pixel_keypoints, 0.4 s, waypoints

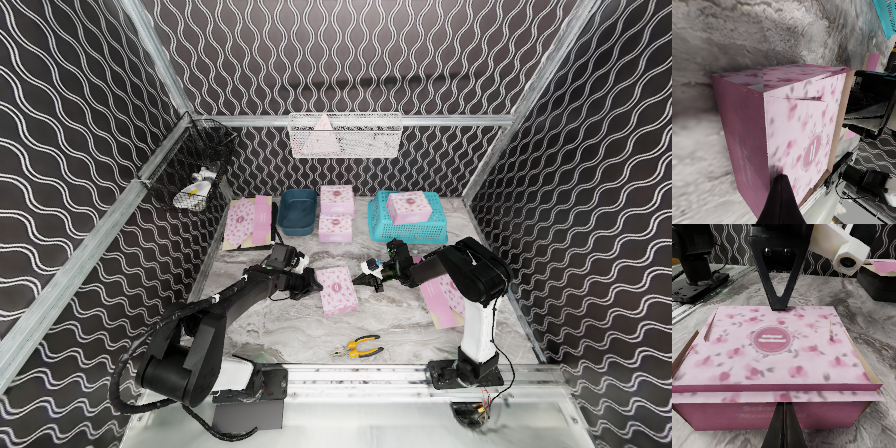R 66 204 797, -96 29 6, -20 -77 60, 0. L -54 211 755, 68 33 65, 69 -57 -44, 0. Camera 799, 0 -63 -78

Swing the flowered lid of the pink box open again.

R554572476520591477519584478 L455586500486592500482596500
